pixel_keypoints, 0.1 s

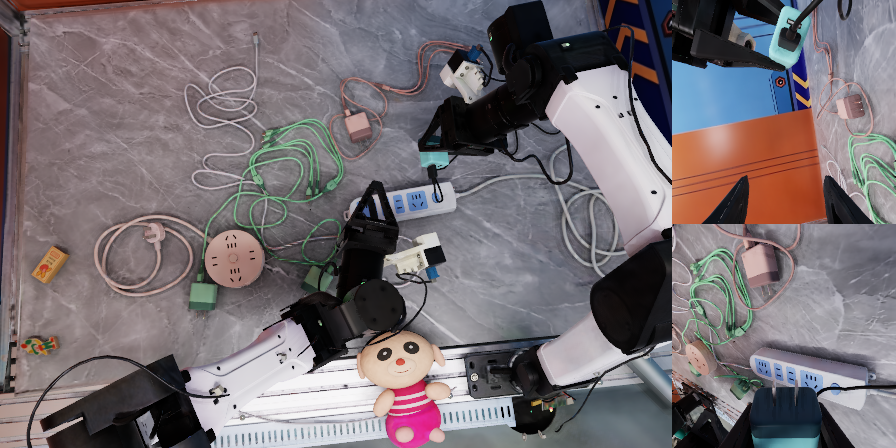R 155 -121 666, -49 21 85, 87 2 50, 39. L 52 -39 628, 15 -94 32, -17 29 94, 53. Camera 768, 0 -18 -98

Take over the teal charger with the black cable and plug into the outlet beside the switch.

R662335500595382515604385485 L545578501549472500570450511
